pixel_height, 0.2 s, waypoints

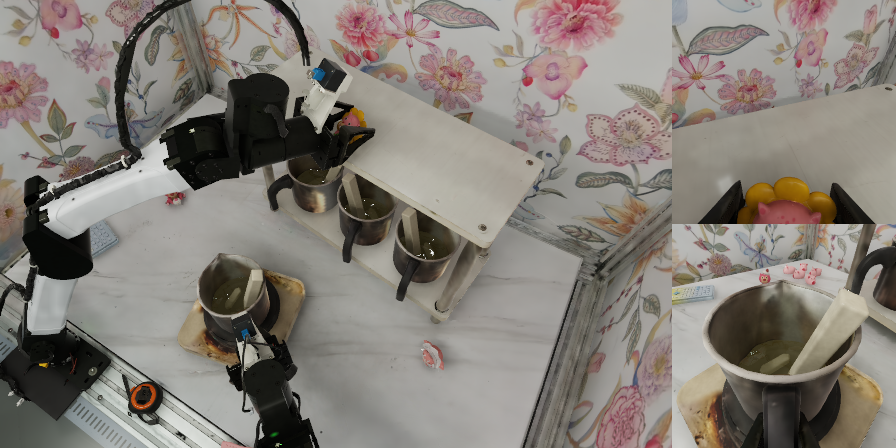R -157 750 267, -42 30 86, 90 0 44, 18. L 32 489 511, 82 24 52, 53 1 -85, 57. Camera 880, 0 84 55, 100 0 0

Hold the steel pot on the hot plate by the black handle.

R249328130500500500482 L325120411498496501459
